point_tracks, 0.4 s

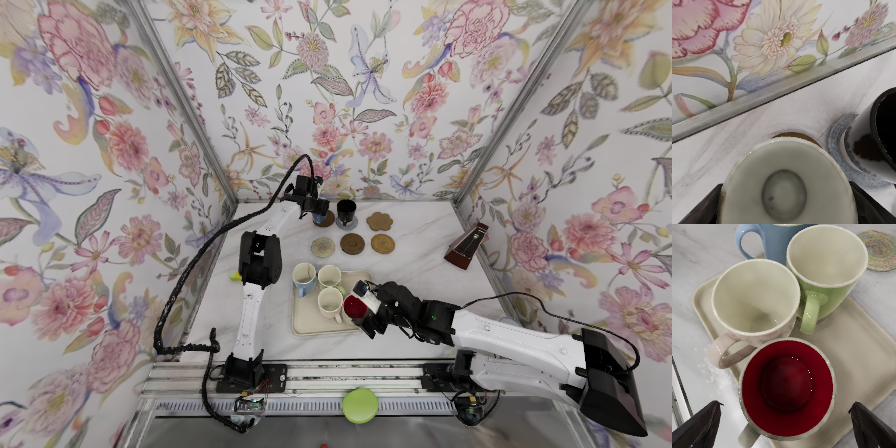R 84 261 671, -58 19 79, 53 -65 55, 94. L -76 -87 962, 31 -6 95, 91 31 -27, 80. Camera 793, 0 -64 -77
0: (393.6, 313.4, 0.576)
1: (354.0, 324.7, 0.640)
2: (371.1, 293.0, 0.703)
10: (307.2, 203.8, 0.848)
11: (329.1, 207.7, 0.948)
12: (309.0, 201.3, 0.976)

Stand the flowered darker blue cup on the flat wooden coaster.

0: (393.6, 313.4, 0.576)
1: (353.9, 324.9, 0.640)
2: (371.2, 292.9, 0.703)
10: (310.4, 200.2, 0.846)
11: (330.3, 201.6, 0.947)
12: (314.4, 196.6, 0.969)
